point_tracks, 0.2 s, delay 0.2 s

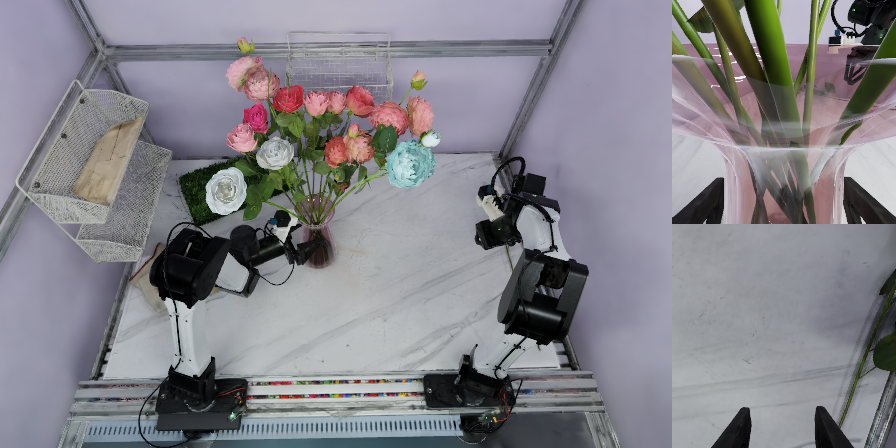R 386 35 1033, -10 24 96, 96 -22 15, 41. L -59 17 1029, 90 -36 25, 44 74 -51, 77. Camera 994, -1 -56 -83
0: (510.6, 226.4, 0.917)
1: (475.7, 240.2, 1.028)
2: (497.1, 235.0, 1.037)
10: (269.0, 248.4, 0.999)
11: (321.0, 245.1, 1.004)
12: (305.4, 216.9, 1.054)

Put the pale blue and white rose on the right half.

0: (490.5, 235.6, 0.883)
1: (452.7, 238.9, 0.995)
2: (473.5, 230.2, 1.006)
10: (269.1, 248.4, 0.999)
11: (320.5, 244.0, 1.006)
12: (306.1, 217.9, 1.052)
